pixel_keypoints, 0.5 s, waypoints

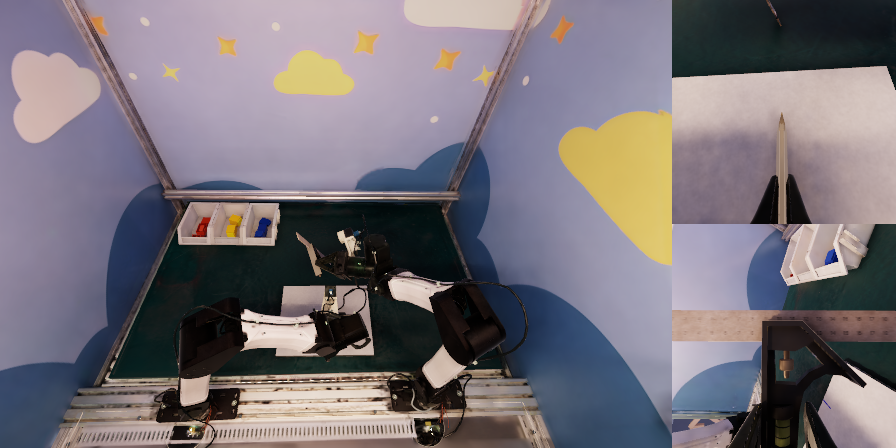R -43 120 851, -94 -3 33, 30 37 88, 28. L -20 281 871, -1 -7 100, 100 5 1, 7. Camera 891, 3 -67 -74

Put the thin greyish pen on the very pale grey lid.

R525561461485546471486549444 L497667517499636514493636513
